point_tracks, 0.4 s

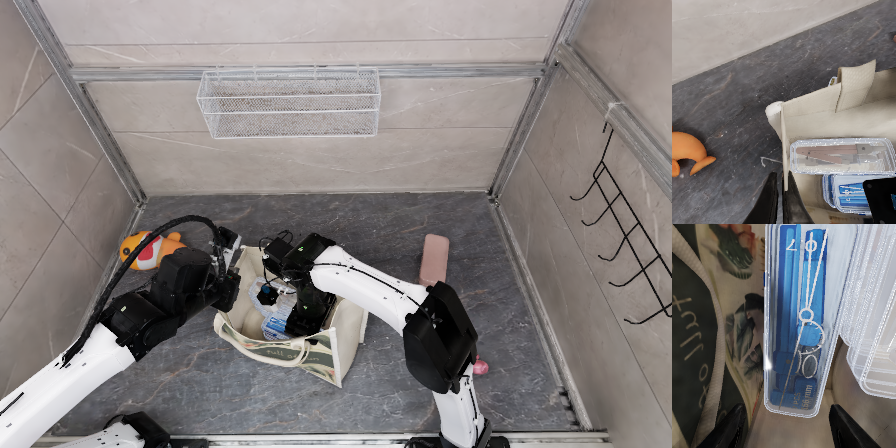R -52 227 799, -5 73 69, 35 -63 69, 62. L -212 99 771, 24 -19 95, 91 38 -15, 3. Camera 886, -1 -65 -76
0: (311.8, 297.3, 0.717)
1: (303.7, 347.2, 0.771)
2: (319.1, 315.4, 0.827)
10: (197.9, 293.9, 0.656)
11: (237.3, 274.6, 0.769)
12: (227.7, 270.2, 0.772)

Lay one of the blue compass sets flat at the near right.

0: (312.4, 298.9, 0.725)
1: (304.0, 349.5, 0.776)
2: (318.9, 318.2, 0.834)
10: (197.8, 293.9, 0.656)
11: (236.7, 274.4, 0.769)
12: (228.2, 270.5, 0.772)
